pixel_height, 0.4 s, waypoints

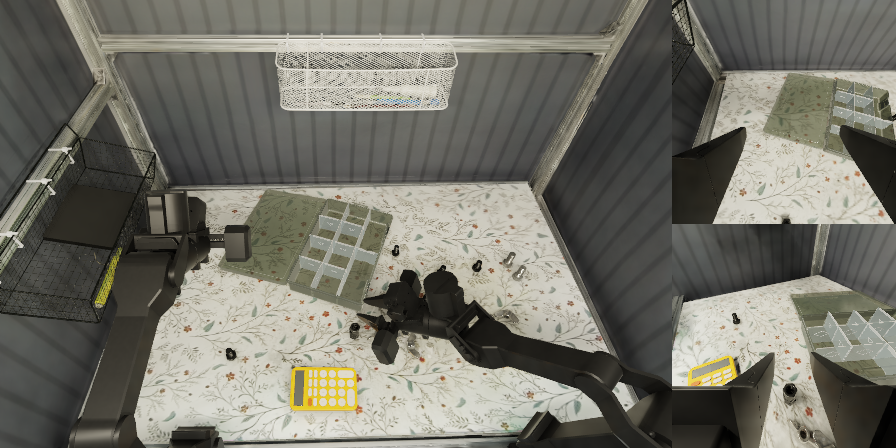R 60 736 378, -83 41 38, 42 1 91, 32. L -242 595 459, 0 65 76, 100 -1 1, 86. Camera 887, 0 77 63, 100 0 0

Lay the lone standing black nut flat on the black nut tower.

R366308160501500499500 L209236292500500500500
